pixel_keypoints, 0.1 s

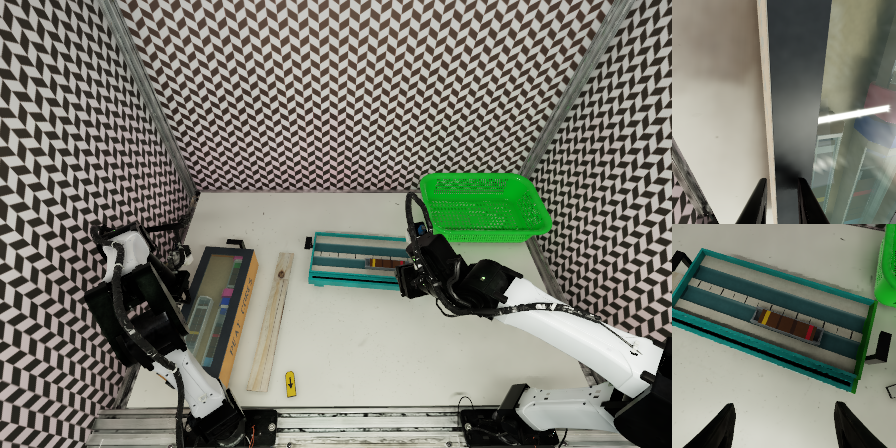R 173 108 774, -18 -2 98, 96 -20 17, 62. L -386 191 856, 17 63 76, 98 -5 -18, 19. Camera 883, 1 -63 -77

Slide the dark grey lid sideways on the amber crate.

R600583496560575496590564496 L322576498354612500343612498
